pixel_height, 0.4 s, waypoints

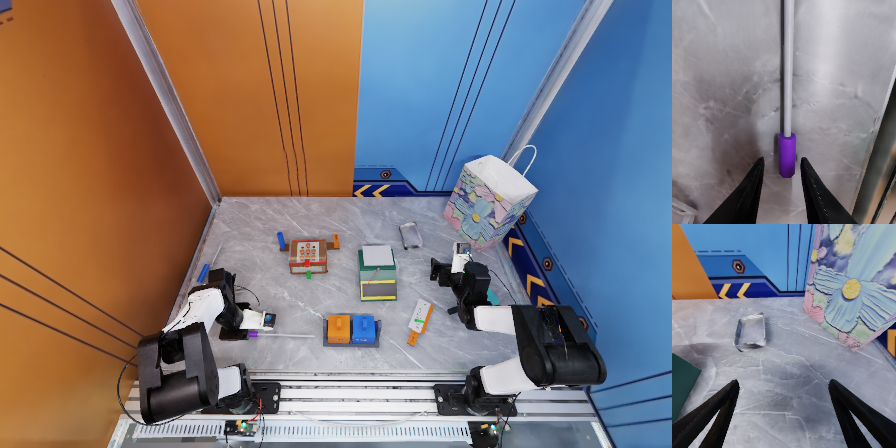R 365 784 497, 4 40 92, 100 -1 -4, 92. L -272 852 299, 14 99 1, -2 1 -100, 37. Camera 879, 0 76 64, 100 0 0

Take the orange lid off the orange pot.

R448262095 L247326070499500498501
